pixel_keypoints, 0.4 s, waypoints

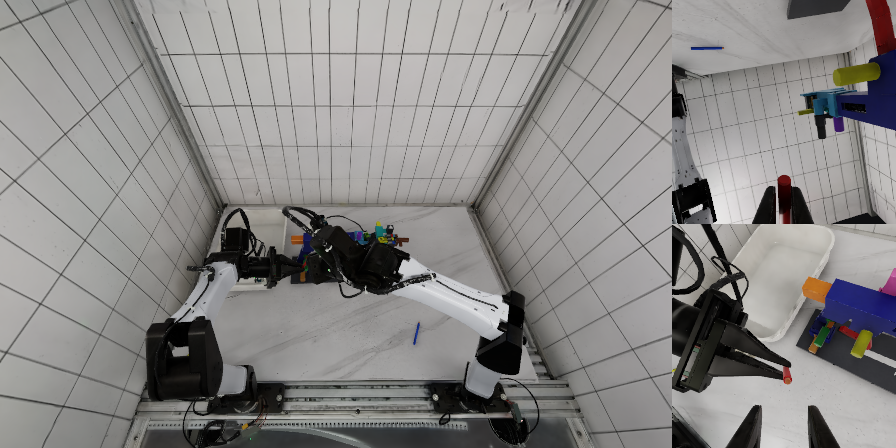R -55 95 701, -52 3 86, 83 -24 51, 27. L -104 126 779, 92 8 38, -13 -86 50, 6. Camera 893, 0 -65 -76

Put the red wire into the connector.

R504561509472558507484551503 L421564502463561498464570504
